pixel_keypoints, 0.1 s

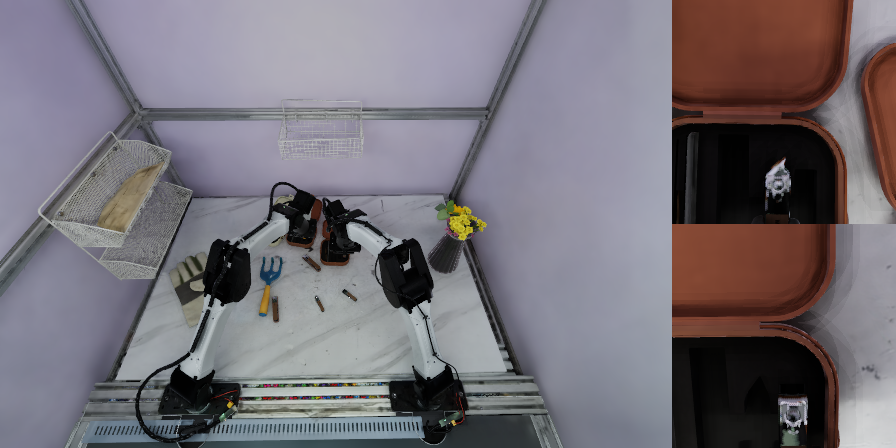R 31 91 1014, 0 38 93, 100 4 -1, 11. L -114 25 1063, 9 19 98, 98 15 -12, 10. Camera 883, 0 -63 -78

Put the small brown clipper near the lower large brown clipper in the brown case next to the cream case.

R510522502505537502511538502 L462502501472512501467511500
